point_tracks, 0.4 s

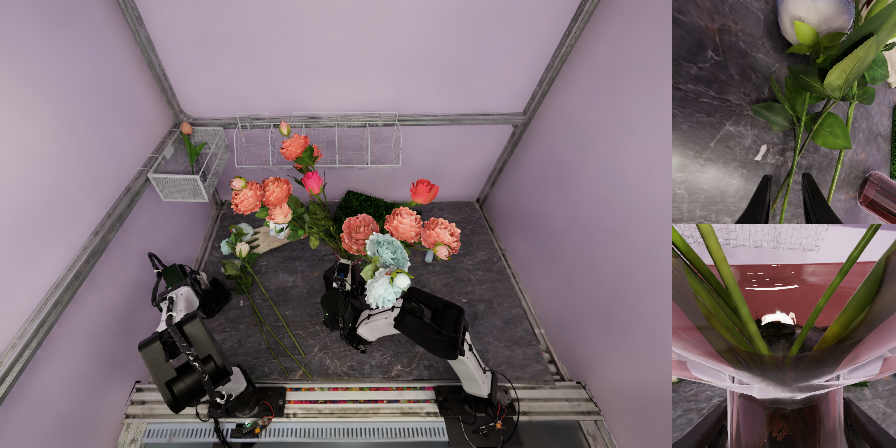R 40 134 868, 26 -73 63, 97 18 -18, 78. L -334 223 876, 27 14 95, 57 -82 -4, 22. Camera 878, -1 -65 -76
0: (339.2, 301.4, 0.792)
1: (333.8, 263.4, 0.877)
2: (364.2, 270.1, 0.859)
10: (202.7, 299.1, 0.761)
11: (234.1, 289.1, 0.875)
12: (226.7, 299.9, 0.877)

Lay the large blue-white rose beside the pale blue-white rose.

0: (339.2, 301.5, 0.792)
1: (340.2, 264.9, 0.873)
2: (357.7, 268.7, 0.863)
10: (203.0, 299.7, 0.758)
11: (235.0, 289.1, 0.871)
12: (227.5, 300.2, 0.874)
